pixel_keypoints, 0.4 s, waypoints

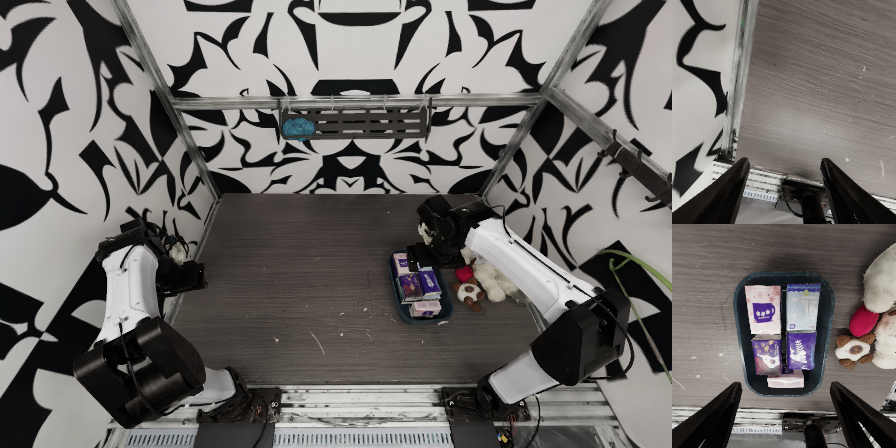R 255 118 721, 0 52 86, 100 -7 4, 86. L -388 169 683, -3 51 86, 97 -21 16, 70. Camera 801, 0 -63 -78

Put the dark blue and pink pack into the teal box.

R607535496571565497611560498 L330572500374588501334603499
